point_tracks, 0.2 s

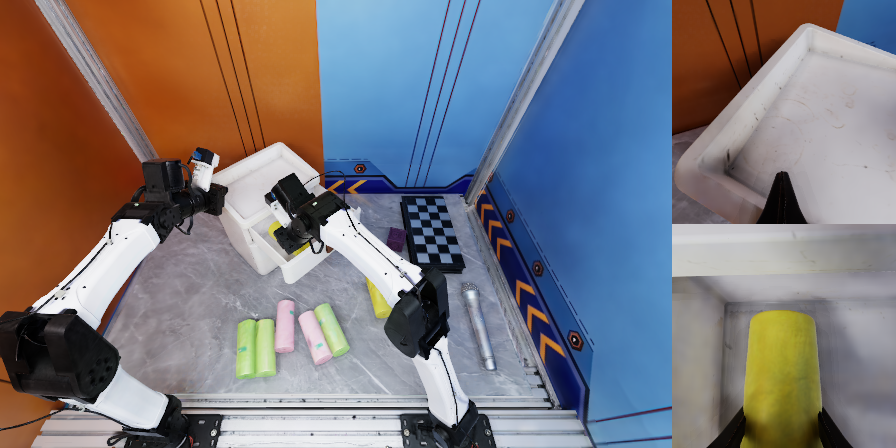R -119 39 745, -37 26 89, 71 -54 45, 42. L -294 -88 750, 29 -32 90, 94 26 -21, 0. Camera 795, -1 -65 -76
0: (302.8, 227.5, 0.638)
1: (281.0, 245.7, 0.731)
2: (299.5, 232.4, 0.759)
10: (189.8, 202.0, 0.642)
11: (227.3, 191.5, 0.748)
12: (220.8, 189.7, 0.752)

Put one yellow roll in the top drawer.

0: (303.0, 227.5, 0.639)
1: (287.3, 241.2, 0.741)
2: (293.3, 237.0, 0.750)
10: (191.2, 205.4, 0.649)
11: (228.1, 197.4, 0.758)
12: (221.5, 195.7, 0.762)
